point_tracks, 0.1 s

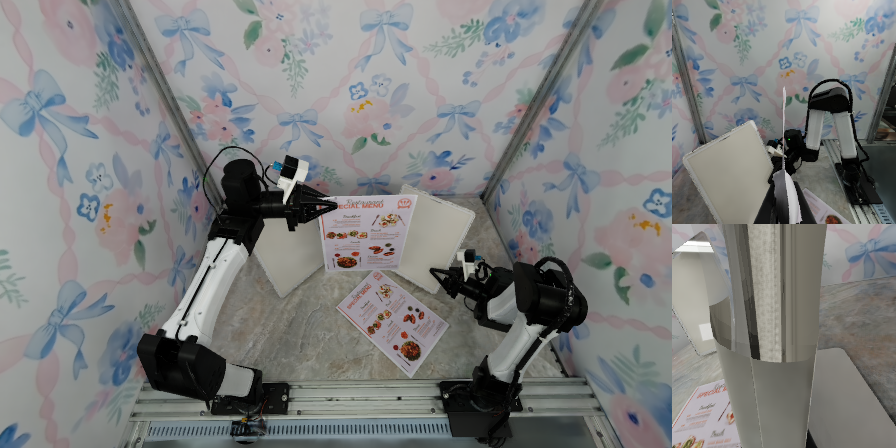R 320 150 897, -79 -39 47, 58 -27 77, 13. L -11 -42 594, 100 -1 -1, 0 76 -65, 8. Camera 885, -2 -64 -77
0: (473.1, 289.2, 0.841)
1: (433.5, 272.7, 0.885)
2: (436.6, 268.6, 0.910)
10: (274.8, 204.6, 0.595)
11: (330.7, 208.9, 0.584)
12: (330.9, 199.6, 0.603)

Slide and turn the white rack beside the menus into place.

0: (475.7, 292.3, 0.830)
1: (436.7, 273.2, 0.879)
2: (438.8, 270.5, 0.894)
10: (274.8, 204.6, 0.595)
11: (330.7, 207.6, 0.587)
12: (330.9, 200.9, 0.600)
